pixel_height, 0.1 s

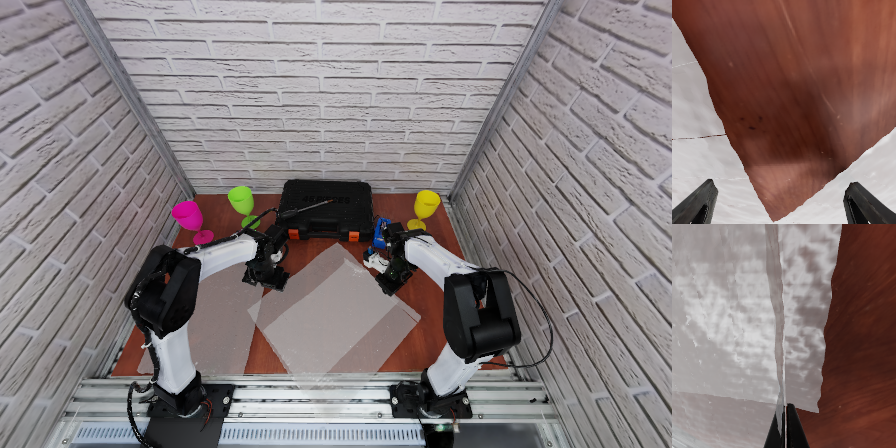R 168 748 336, -13 99 -8, 75 15 65, 2. L -215 788 367, -5 100 -4, 97 4 -22, 89. Camera 805, 1 78 63, 100 -1 0

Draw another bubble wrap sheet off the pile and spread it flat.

R378280059495466499498 L270287008499499501501
